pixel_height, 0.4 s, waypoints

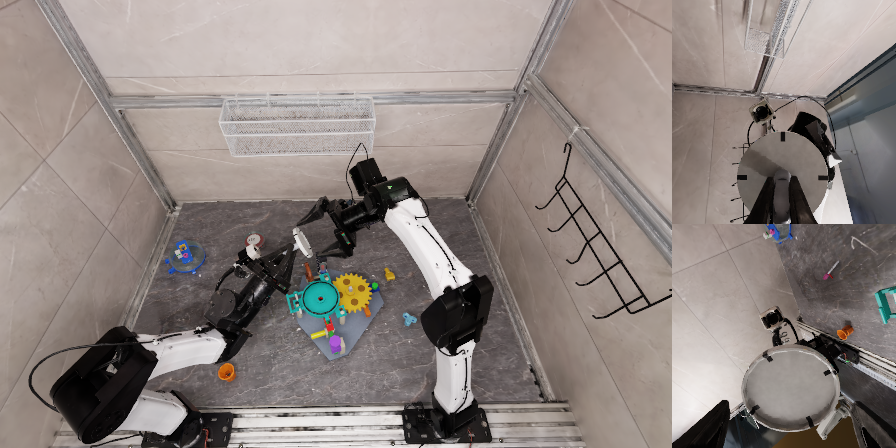R -59 583 440, -88 46 -15, 48 80 -36, 88. L -112 609 423, 59 -32 74, -35 -93 -12, 9. Camera 896, -1 77 64, 100 1 0

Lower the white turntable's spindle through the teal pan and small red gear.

R308241305500500499501 L290251285500500500491
